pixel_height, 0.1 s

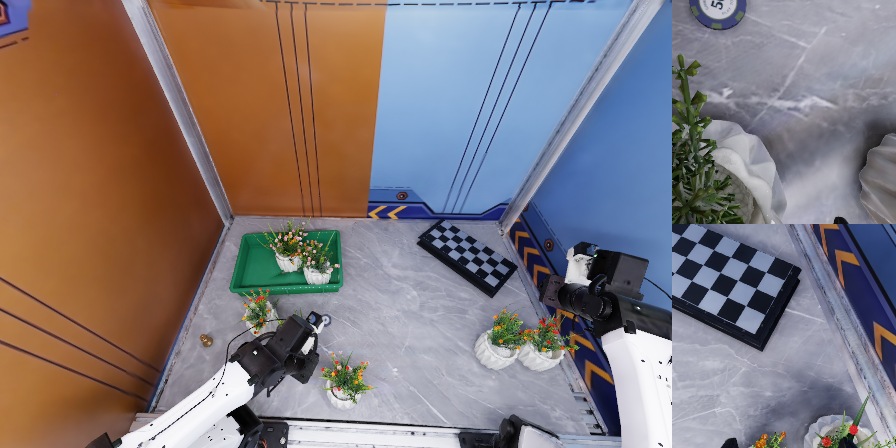R 507 588 330, 27 75 61, 91 0 -40, 46. L -84 771 239, 30 90 31, 85 -10 -51, 42. Camera 852, -1 73 68, 100 1 0

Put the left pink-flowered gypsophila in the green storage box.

R554290265500500500500 L310357077501500499501
